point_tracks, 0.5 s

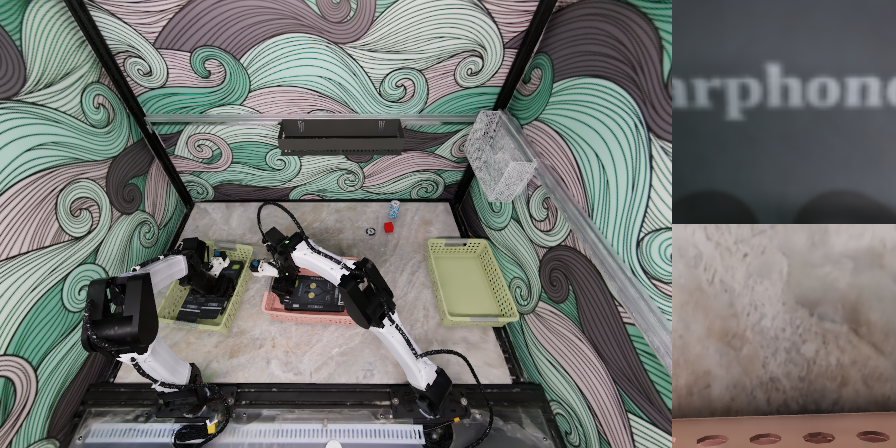R -173 200 943, -28 60 75, 12 -75 65, 74. L -366 229 937, 22 52 82, 97 -4 -23, 70. Camera 883, -1 -65 -76
0: (289.4, 267.0, 0.853)
1: (280.0, 297.8, 0.913)
2: (286.8, 272.3, 0.974)
10: (201.9, 280.6, 0.838)
11: (236.4, 294.0, 0.926)
12: (212.2, 293.5, 0.947)

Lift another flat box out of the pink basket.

0: (289.1, 266.4, 0.850)
1: (279.9, 296.9, 0.911)
2: (286.6, 271.2, 0.971)
10: (201.9, 281.1, 0.838)
11: (235.6, 294.4, 0.927)
12: (212.6, 293.8, 0.947)
